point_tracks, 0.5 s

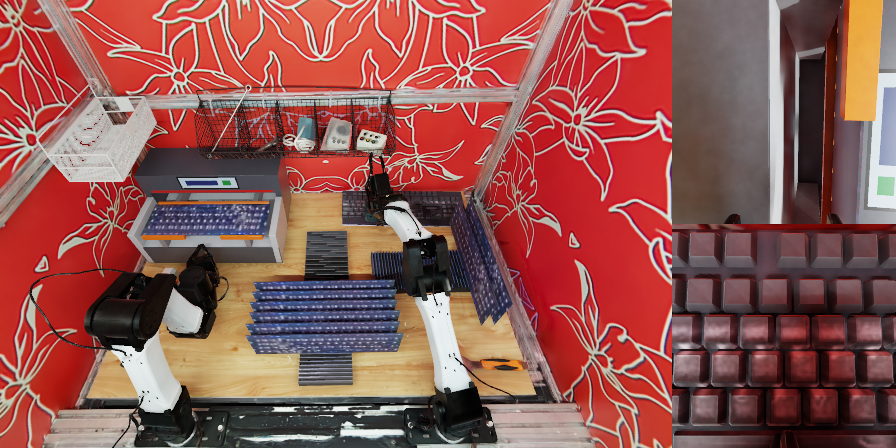R 150 -36 1138, 4 7 100, 100 0 -4, 0. L -387 85 949, -31 -64 70, -1 -74 -68, 37. Camera 873, -2 -64 -76
0: (382.3, 209.8, 1.019)
1: (375.9, 213.6, 1.139)
2: (381.6, 213.6, 1.138)
10: (204.4, 284.7, 0.864)
11: (200.5, 246.3, 0.930)
12: (206.1, 259.5, 0.968)

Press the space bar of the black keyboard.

0: (382.2, 208.6, 1.015)
1: (375.8, 212.5, 1.135)
2: (381.6, 212.5, 1.134)
10: (204.2, 284.2, 0.863)
11: (200.1, 245.6, 0.927)
12: (205.8, 258.7, 0.966)
